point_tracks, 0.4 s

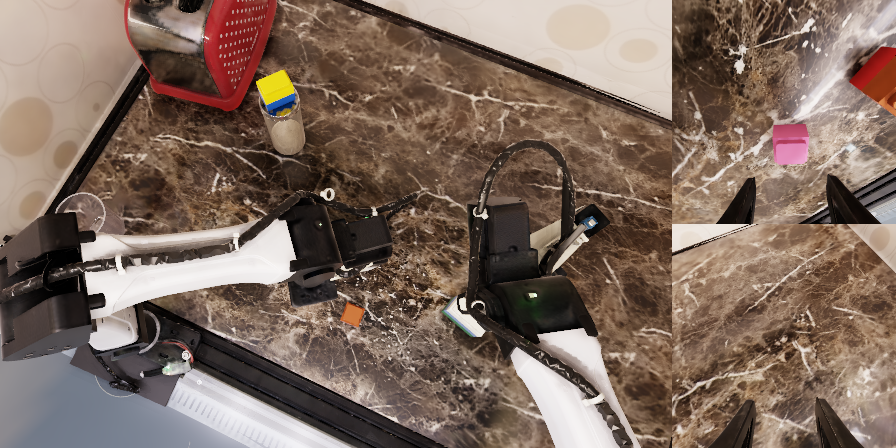R 282 38 626, 57 -21 79, 58 78 -22, 44. L -45 86 705, -7 27 96, 21 95 -25, 50. Camera 771, -1 -25 -97
0: (510.1, 275.7, 0.532)
1: (516.6, 232.8, 0.633)
2: (547.1, 268.3, 0.619)
10: (309.2, 263.5, 0.590)
11: (312.2, 298.2, 0.697)
12: (304.1, 256.3, 0.714)

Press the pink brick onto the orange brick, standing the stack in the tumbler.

0: (510.2, 275.8, 0.531)
1: (516.5, 232.6, 0.633)
2: (547.3, 268.5, 0.619)
10: (309.7, 269.2, 0.628)
11: (312.6, 301.7, 0.734)
12: (304.5, 261.6, 0.752)
